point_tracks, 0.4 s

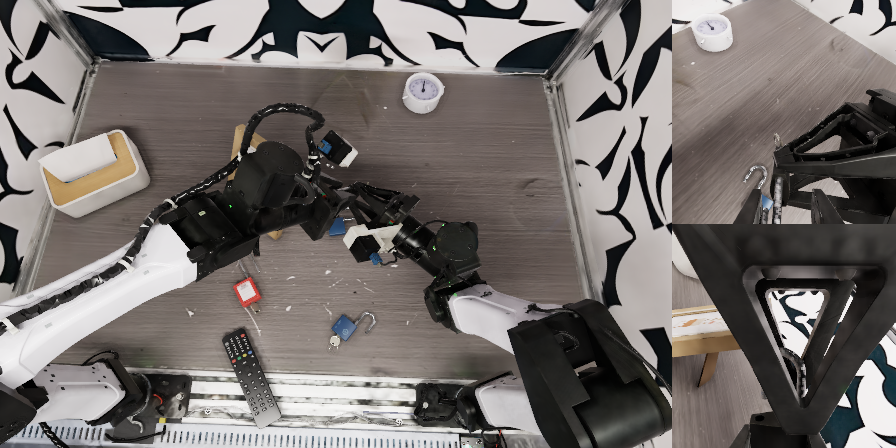R 35 -48 652, -77 -61 20, 39 -69 -61, 31. L 9 -50 622, 67 -22 71, 62 68 -38, 31. Camera 777, 1 -34 -94
0: (414.3, 239.7, 0.628)
1: (350.6, 206.6, 0.667)
2: (363.4, 184.4, 0.636)
10: (284.5, 207.2, 0.538)
11: (351.8, 203.7, 0.613)
12: (332.0, 183.1, 0.632)

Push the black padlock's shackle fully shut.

0: (414.5, 239.5, 0.627)
1: (354.4, 199.7, 0.656)
2: (359.5, 191.0, 0.644)
10: (273.8, 211.6, 0.536)
11: (340.5, 204.8, 0.613)
12: (326.8, 187.7, 0.625)
